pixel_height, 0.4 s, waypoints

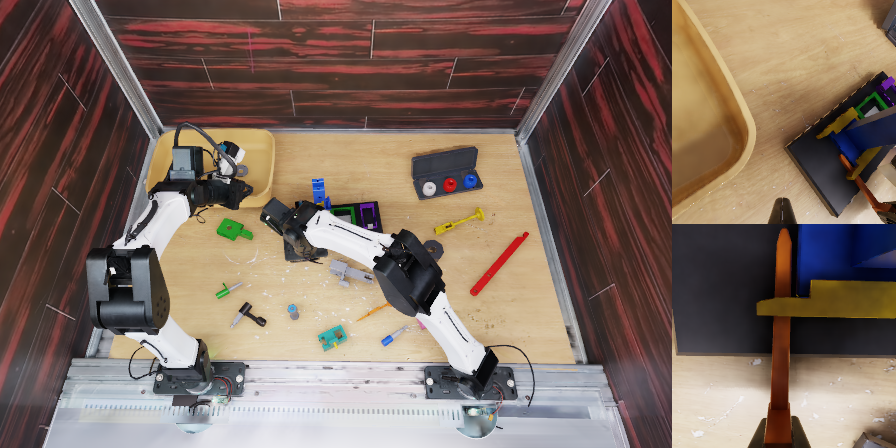R -82 943 443, -1 98 22, 99 -1 11, 12. L -225 828 563, 55 67 50, 82 -30 -49, 0. Camera 981, -1 87 49, 100 1 0

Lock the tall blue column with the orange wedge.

R308244040504501500495 L249190153
